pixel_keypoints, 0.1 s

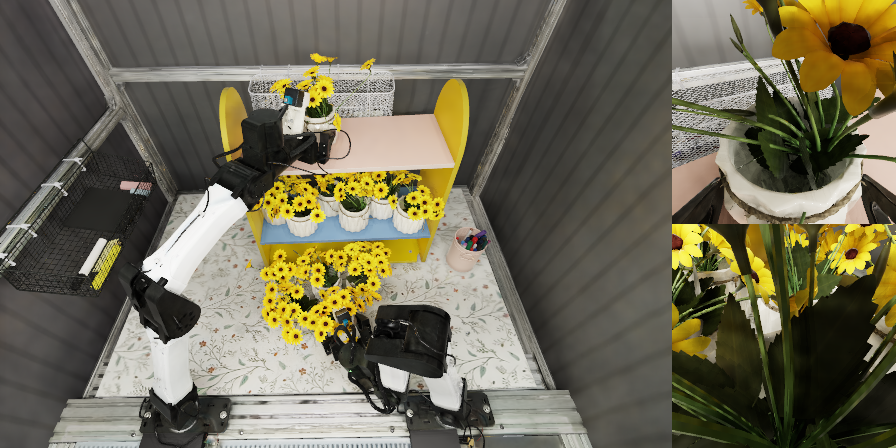R 7 264 865, -37 -48 79, 91 -36 21, 87. L -52 -219 732, 45 -59 67, 89 34 -30, 91. Camera 879, -2 -63 -78

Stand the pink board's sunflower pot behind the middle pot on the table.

R521697502487653499517632498 L455387525505367524461347526
